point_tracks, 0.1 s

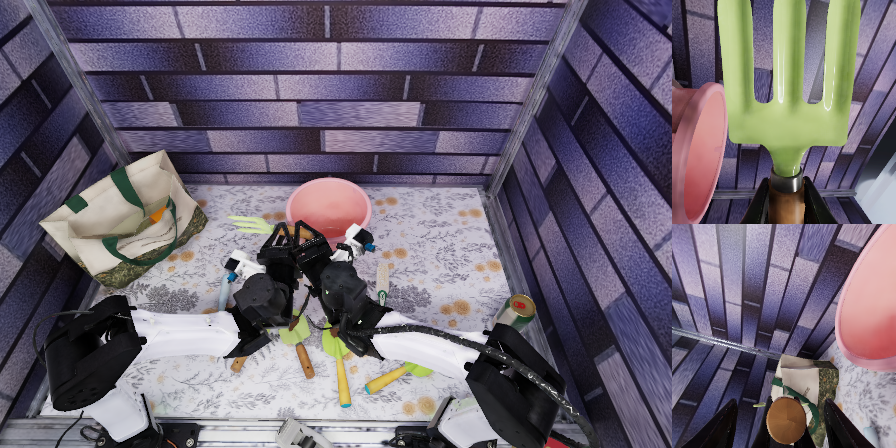R -62 22 763, -38 -73 57, 24 52 82, 61. L -109 15 783, 0 -85 53, -20 -52 -83, 23. Camera 881, 0 -64 -77
0: (327.6, 282.4, 0.694)
1: (299.6, 224.3, 0.730)
2: (311.5, 244.0, 0.796)
10: (279.4, 284.6, 0.719)
11: (280.6, 226.0, 0.765)
12: (287.0, 236.3, 0.800)

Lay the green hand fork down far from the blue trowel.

0: (328.4, 280.8, 0.697)
1: (300.8, 224.7, 0.736)
2: (310.8, 241.1, 0.792)
10: (279.4, 284.6, 0.719)
11: (282.3, 228.8, 0.774)
12: (285.3, 233.6, 0.791)
